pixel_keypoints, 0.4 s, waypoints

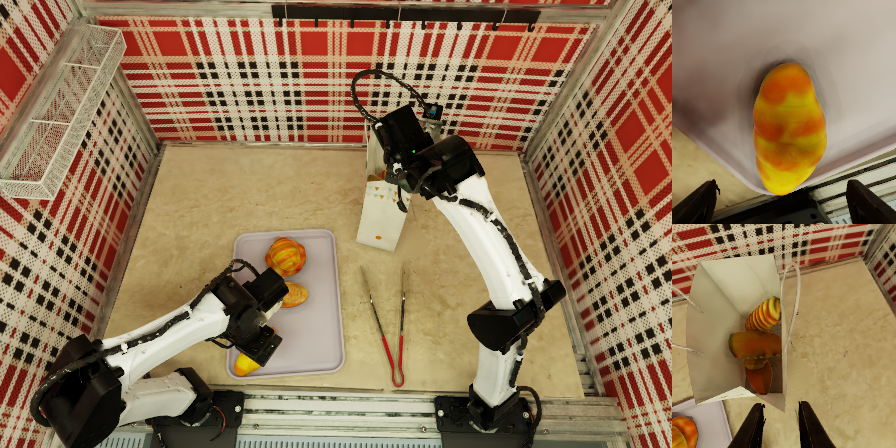R 159 -109 802, 21 -18 96, 95 26 -15, 22. L -185 263 895, -4 55 83, 85 45 -26, 85. Camera 970, 1 -53 -85

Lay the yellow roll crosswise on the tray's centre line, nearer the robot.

R580423500569412501592422499 L412662553439708547402667549
